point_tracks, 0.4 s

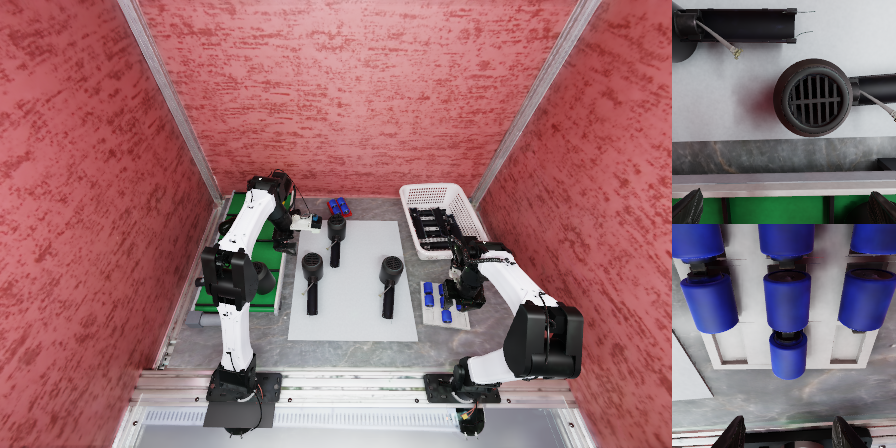R 363 253 825, -3 75 66, 99 11 -8, 45. L -131 54 879, 27 61 75, -4 78 -62, 90. Camera 893, 1 -63 -78
0: (468.7, 283.1, 0.746)
1: (443.7, 305.4, 0.828)
2: (465.6, 308.4, 0.823)
10: (280.0, 217.6, 0.789)
11: (293.3, 255.1, 0.844)
12: (297.7, 227.4, 0.913)

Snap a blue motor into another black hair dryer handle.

0: (468.8, 283.1, 0.746)
1: (443.8, 305.5, 0.828)
2: (465.6, 308.4, 0.823)
10: (299.0, 226.5, 0.827)
11: (299.8, 265.1, 0.871)
12: (321.6, 243.0, 0.928)
